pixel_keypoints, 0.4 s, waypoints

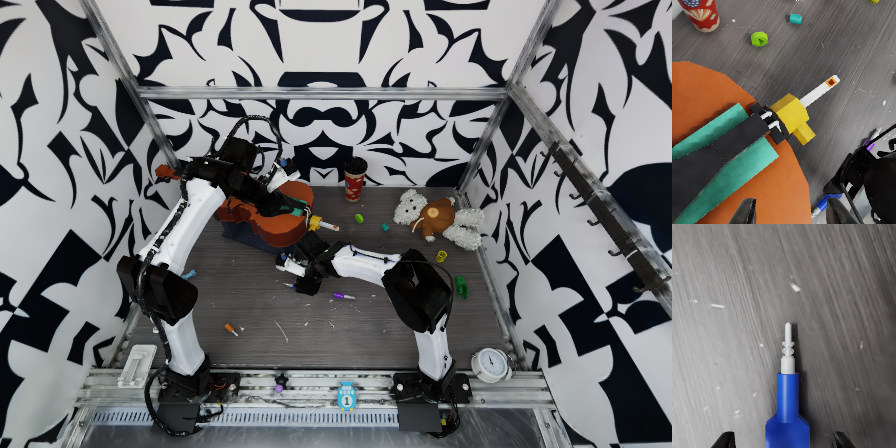R -108 185 926, -47 45 75, 27 -74 62, 45. L -135 -51 809, 58 25 78, 52 63 -59, 33. Camera 897, 1 -61 -79

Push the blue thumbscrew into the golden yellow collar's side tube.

R482570494462599499468576492 L416451500454480503448465497
